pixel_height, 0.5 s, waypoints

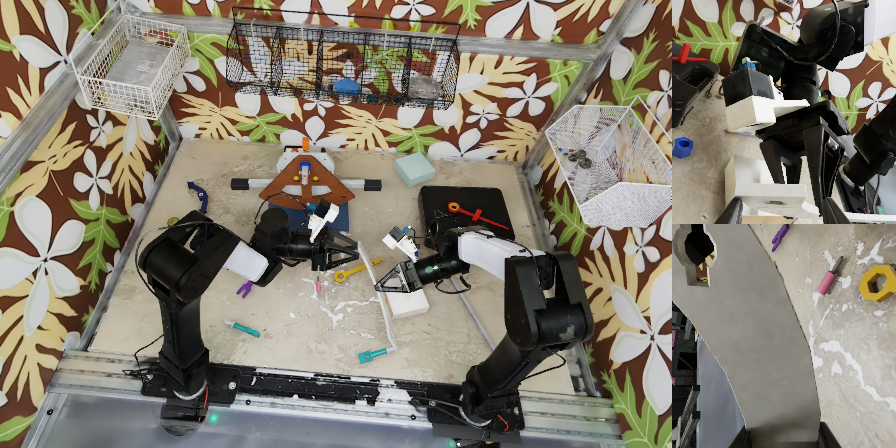R 126 775 369, -89 43 -16, 32 83 45, 35. L 58 723 431, 100 0 -8, -7 -49 -87, 46. Camera 876, 2 82 57, 100 -3 0

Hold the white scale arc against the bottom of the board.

R381287101501498501465 L354250153500498500501
